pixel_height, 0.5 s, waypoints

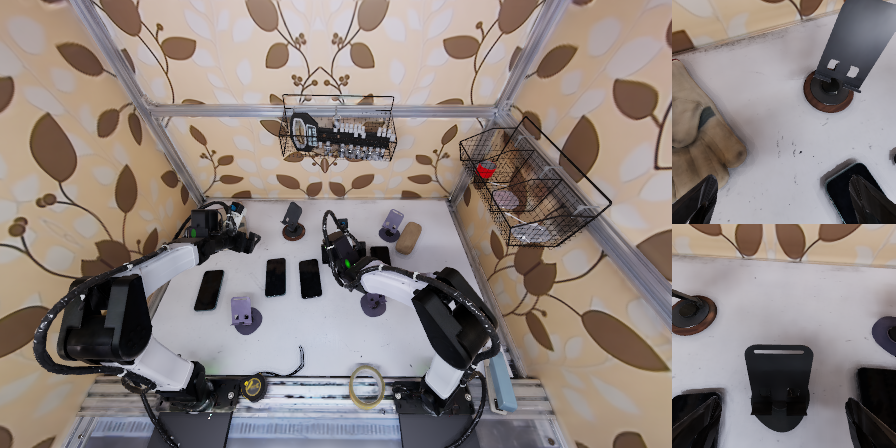R 18 683 465, -5 58 81, 100 -1 8, 92. L -312 672 506, 27 68 68, 93 0 -36, 92. Camera 801, 0 77 64, 100 0 0

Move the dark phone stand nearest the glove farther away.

R342246121501499501501 L246235130500500500501
